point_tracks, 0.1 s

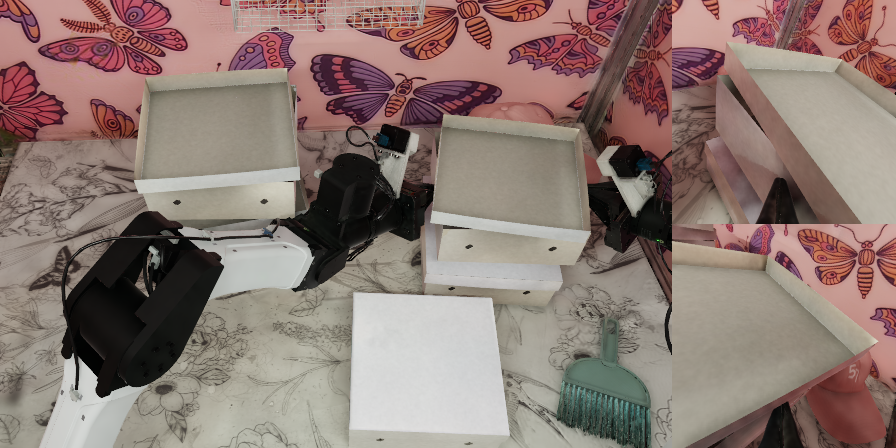R 352 -46 852, -63 -37 68, 67 -71 24, 0. L 137 -46 864, 77 -31 56, 64 30 -71, 0. Camera 803, 1 -62 -78
0: (666.7, 223.2, 0.770)
1: (577.9, 197.0, 0.849)
2: (585.9, 187.3, 0.854)
10: (369.5, 216.8, 0.797)
11: (435.7, 193.8, 0.857)
12: (425.4, 190.2, 0.871)

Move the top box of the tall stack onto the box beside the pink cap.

0: (653.3, 239.0, 0.792)
1: (566.0, 212.6, 0.866)
2: (573.4, 202.9, 0.872)
10: (375.4, 224.2, 0.811)
11: (444.1, 200.1, 0.863)
12: (434.3, 195.8, 0.877)
